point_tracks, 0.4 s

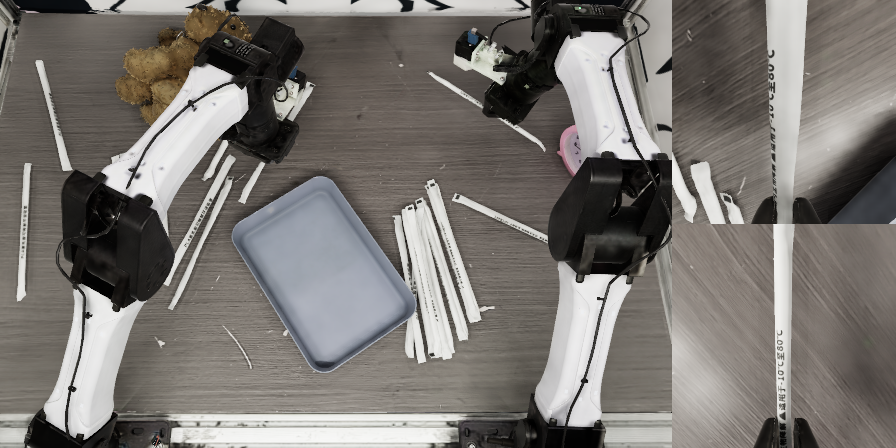R 255 -189 885, -22 18 96, 60 -75 28, 7. L -111 -111 864, 1 31 95, 89 44 -15, 7. Camera 843, 0 -32 -95
0: (534.2, 75.8, 0.770)
1: (487.9, 113.8, 0.881)
2: (496.5, 102.5, 0.889)
10: (255.3, 117.3, 0.750)
11: (274.0, 158.1, 0.862)
12: (259.2, 150.9, 0.866)

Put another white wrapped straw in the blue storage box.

0: (534.2, 75.8, 0.770)
1: (488.1, 113.5, 0.882)
2: (496.3, 102.8, 0.889)
10: (253.5, 118.0, 0.744)
11: (271.7, 160.2, 0.855)
12: (257.4, 153.4, 0.859)
